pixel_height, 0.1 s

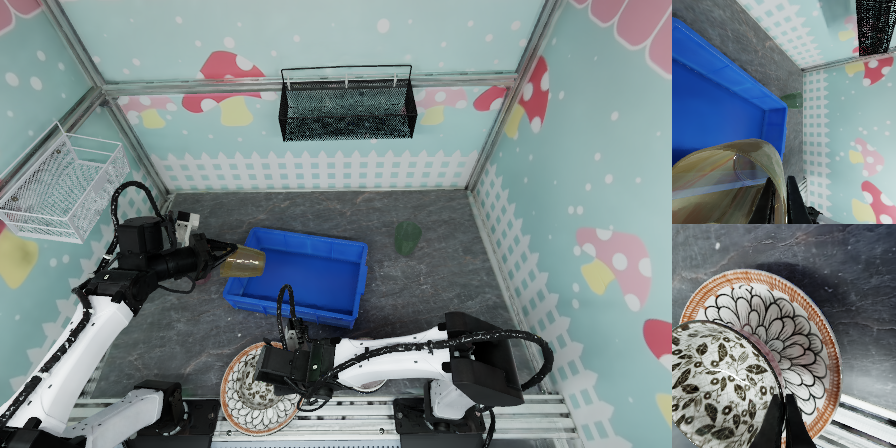R -113 786 198, -37 90 22, 92 33 19, 3. L -245 606 421, 70 43 57, 51 -86 2, 6. Camera 880, -1 77 63, 100 1 0

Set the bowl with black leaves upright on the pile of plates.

R287377078499500494497 L231250274500500500494
